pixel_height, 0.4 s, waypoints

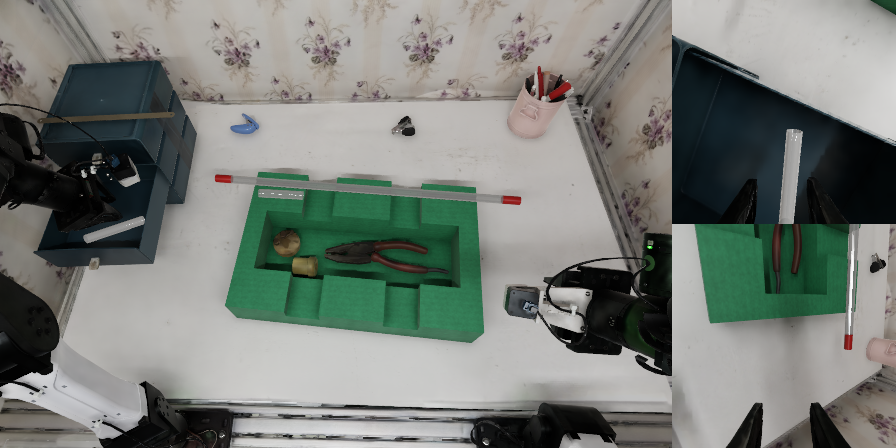R 277 545 172, -19 84 51, 14 -49 86, 32. L -428 597 360, 23 94 27, 43 15 -89, 32. Camera 748, -4 88 47, 100 4 0

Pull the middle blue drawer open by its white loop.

R551295204500500500501 L122215128499509497499
